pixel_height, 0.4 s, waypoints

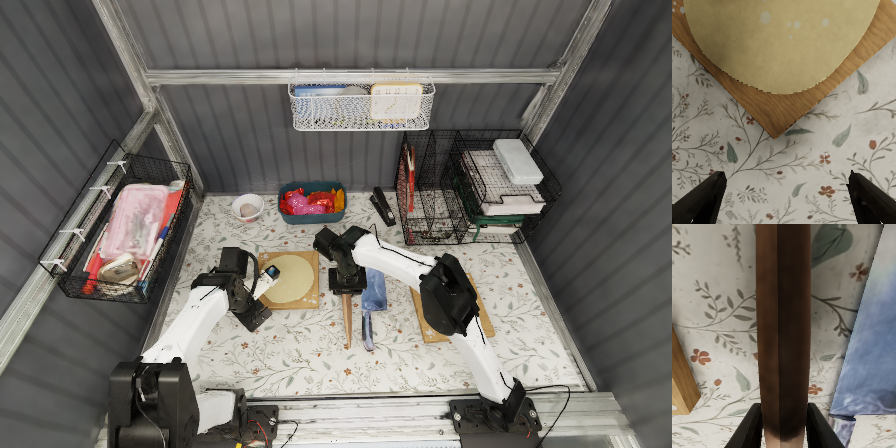R 24 838 427, -1 100 -1, 100 1 4, 27. L -237 801 370, 0 96 28, 72 19 -67, 88. Camera 882, -1 77 63, 100 1 0

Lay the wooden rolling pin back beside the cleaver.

R344297026501503498489 L250306082500500500501
